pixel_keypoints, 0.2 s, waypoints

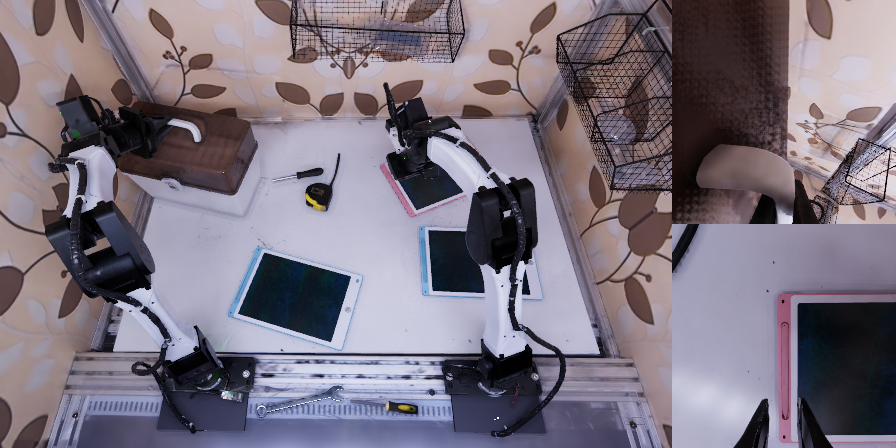R 166 -135 1020, -12 17 98, 93 -33 17, 18. L -385 -232 903, 50 -47 73, 9 -81 -59, 10. Camera 917, -2 -49 -87

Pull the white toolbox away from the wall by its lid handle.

R579398500559424501570419499 L286374500335347498336359492
